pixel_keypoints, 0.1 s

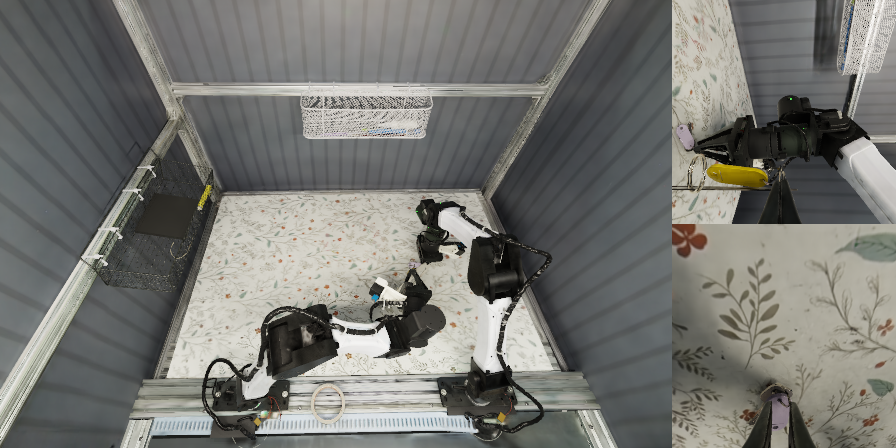R 309 134 995, 0 70 72, -1 72 -70, 12. L 214 138 791, 15 -74 66, 7 -66 -75, 2. Camera 900, 0 -61 -79

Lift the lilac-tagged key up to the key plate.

R596521497586547503588562496 L578634500577571504575575496
